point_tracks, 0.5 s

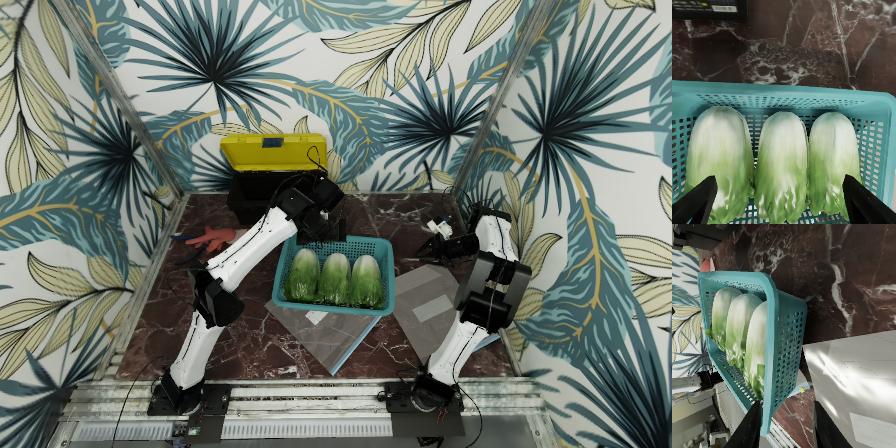R 250 100 856, -75 31 59, 66 44 61, 38. L -28 41 838, 20 31 93, 98 -8 -18, 93. Camera 883, 1 -62 -79
0: (460.3, 247.2, 0.785)
1: (415.2, 253.8, 0.838)
2: (424.5, 261.1, 0.873)
10: (315.4, 225.5, 0.727)
11: (345.5, 236.5, 0.828)
12: (307.8, 239.3, 0.849)

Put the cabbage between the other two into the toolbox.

0: (458.1, 249.1, 0.790)
1: (412.1, 251.6, 0.832)
2: (418.9, 260.9, 0.868)
10: (320.3, 232.2, 0.741)
11: (349.6, 247.1, 0.837)
12: (312.1, 248.5, 0.860)
